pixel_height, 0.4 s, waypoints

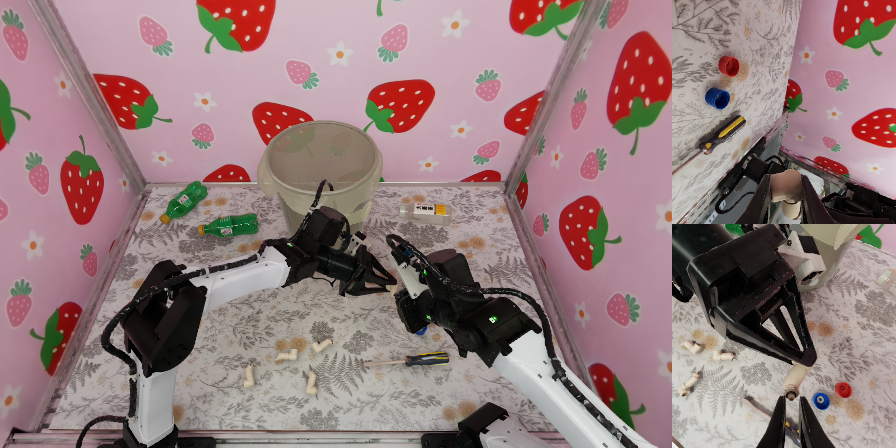R 121 674 382, -36 72 60, 85 -1 53, 12. L 98 705 430, 90 41 -14, 42 -89 15, 22. Camera 875, -1 76 64, 100 1 0

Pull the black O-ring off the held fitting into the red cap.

R401296195500499500499 L387284169500500500490
